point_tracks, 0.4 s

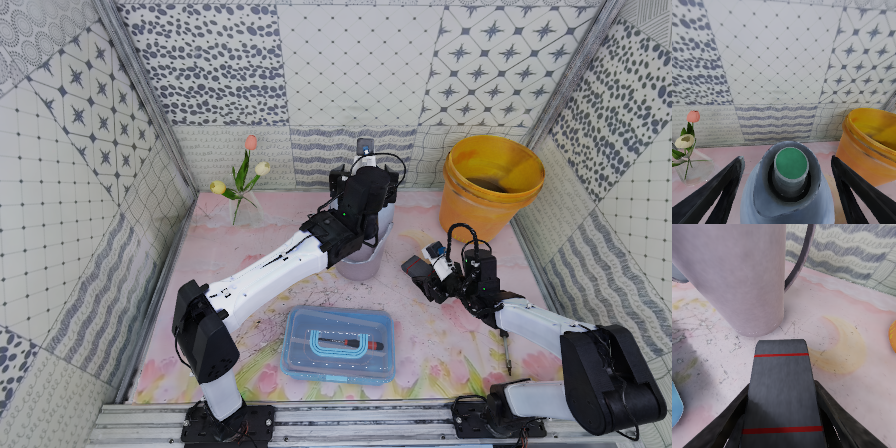R 239 137 909, -52 -13 84, 77 -49 40, 53. L 62 -117 730, 8 -66 75, 100 4 -6, 86. Camera 885, 0 -63 -77
0: (460.5, 287.1, 0.808)
1: (414.5, 281.8, 0.894)
2: (432.5, 267.0, 0.924)
10: (363.6, 204.2, 0.640)
11: (388.9, 171.2, 0.727)
12: (340.1, 169.5, 0.733)

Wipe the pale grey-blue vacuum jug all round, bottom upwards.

0: (460.5, 287.1, 0.808)
1: (416.0, 280.5, 0.897)
2: (431.0, 268.1, 0.921)
10: (363.9, 203.0, 0.670)
11: (388.6, 174.5, 0.761)
12: (341.8, 171.2, 0.766)
